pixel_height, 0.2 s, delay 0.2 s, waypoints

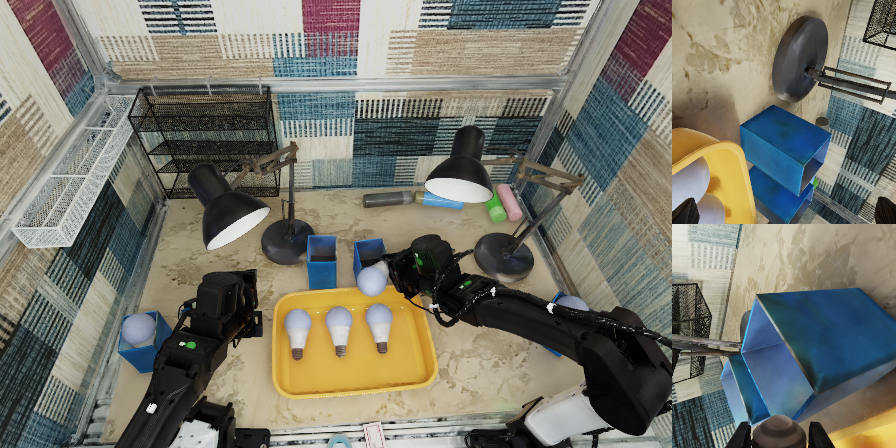R 124 734 511, -45 56 70, 37 83 -43, 30. L -173 716 421, 17 59 79, -7 -79 61, 90. Camera 886, 0 76 65, 100 0 0

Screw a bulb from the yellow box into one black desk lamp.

R387249187508505527484 L277280190515514493499
